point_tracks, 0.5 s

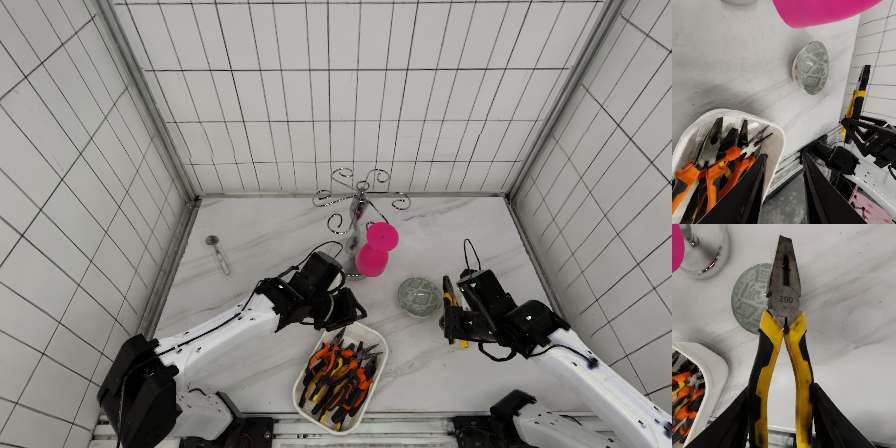R 273 230 783, -14 26 95, 98 14 10, 52. L 46 212 778, 66 37 66, 75 -44 -50, 35. Camera 884, -1 -65 -76
0: (483.2, 324.8, 0.669)
1: (439.6, 322.0, 0.779)
2: (469.2, 325.5, 0.787)
10: (319.9, 305.3, 0.700)
11: (365.3, 312.7, 0.765)
12: (346.8, 320.0, 0.792)

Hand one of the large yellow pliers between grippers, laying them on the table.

0: (505.3, 320.8, 0.685)
1: (470.1, 323.6, 0.796)
2: (482.5, 323.8, 0.799)
10: (320.2, 310.2, 0.693)
11: (365.5, 320.7, 0.756)
12: (345.7, 325.8, 0.786)
